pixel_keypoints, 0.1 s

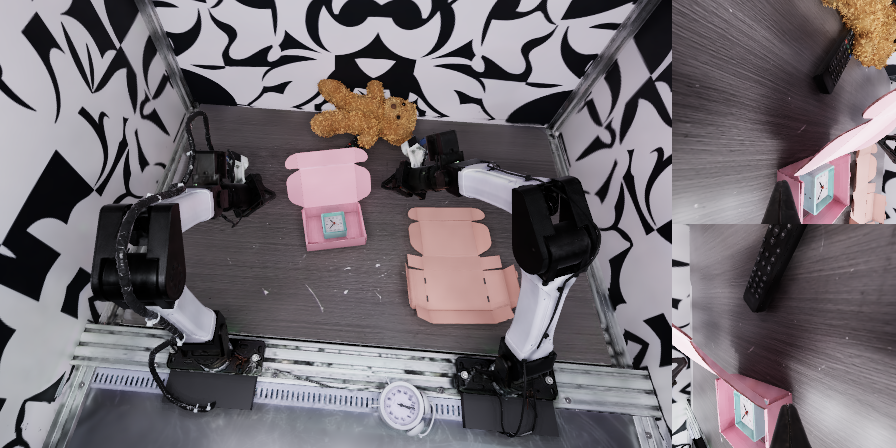R 128 -101 933, -69 4 73, 70 29 65, 0. L -162 -73 909, 57 -10 81, 71 -44 -55, 0. Camera 840, 1 -49 -87

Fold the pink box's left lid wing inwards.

R590433500547439500552444500 L397460500438453499433459499
